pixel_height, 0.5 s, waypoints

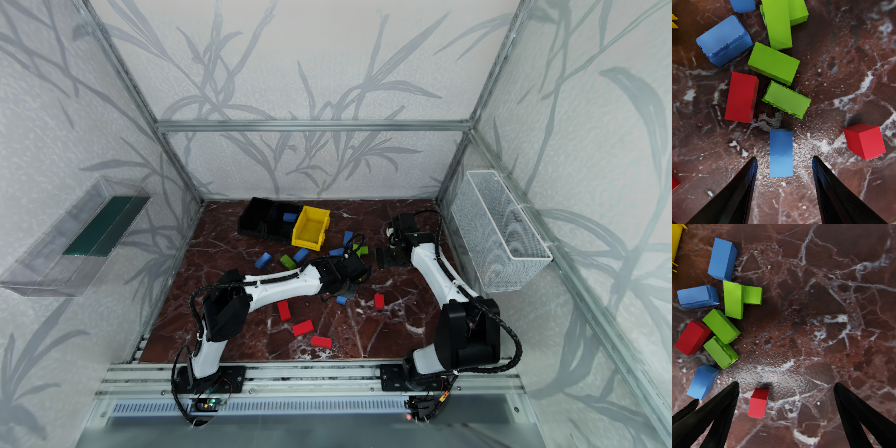R 198 752 453, -4 93 35, 99 0 13, 90. L 30 808 384, 19 91 37, 94 -6 -32, 56. Camera 881, 0 77 63, 100 0 0

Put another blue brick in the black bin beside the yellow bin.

R393260129 L342295011492500513499
